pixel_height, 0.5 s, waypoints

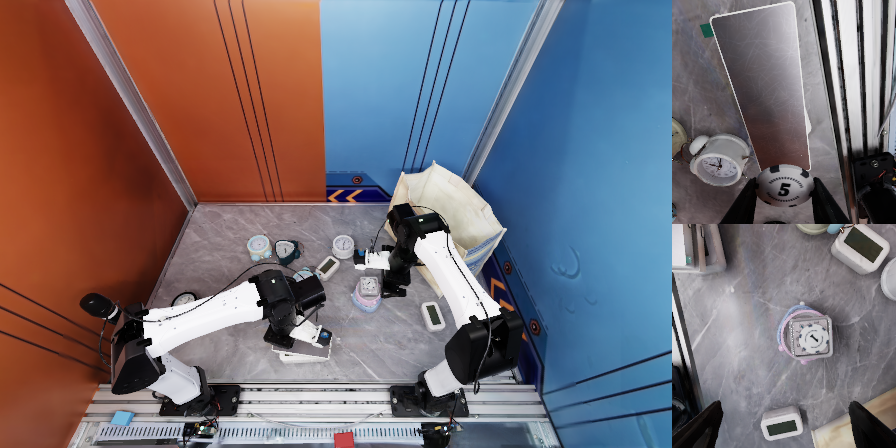R 134 690 382, -26 97 3, 11 0 99, 93. L -125 747 248, -2 100 -1, -30 -2 -95, 38. Camera 901, 0 76 65, 100 0 0

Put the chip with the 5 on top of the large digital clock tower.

R385279211501499500501 L301337134502485497462
